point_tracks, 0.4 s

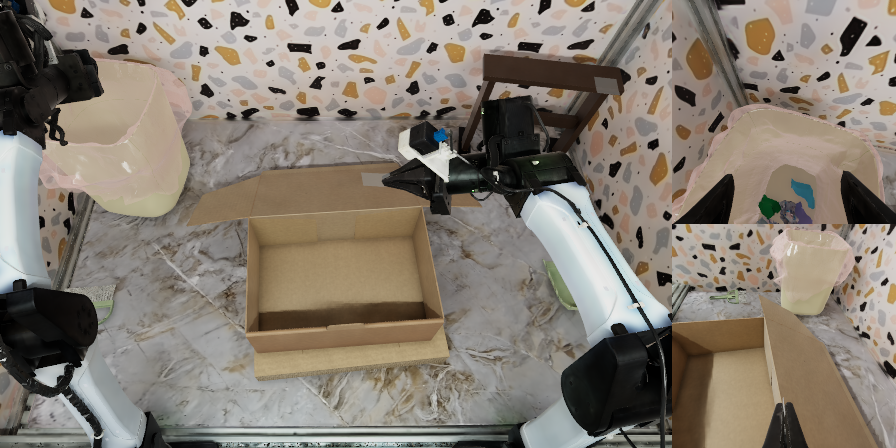R 86 -68 683, -91 4 41, 14 -91 40, 0. L -435 -250 707, -19 -51 84, 98 -19 11, 71. Camera 850, 0 -48 -87
0: (470.9, 173.8, 0.634)
1: (390.6, 186.0, 0.679)
2: (391.7, 174.7, 0.687)
10: (39.5, 88.2, 0.606)
11: (96.2, 65.3, 0.712)
12: (37.7, 73.7, 0.702)

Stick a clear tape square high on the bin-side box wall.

0: (452.8, 180.8, 0.650)
1: (373.7, 196.8, 0.675)
2: (373.5, 186.2, 0.685)
10: (33.7, 79.1, 0.594)
11: (93.5, 49.6, 0.695)
12: (23.4, 59.6, 0.682)
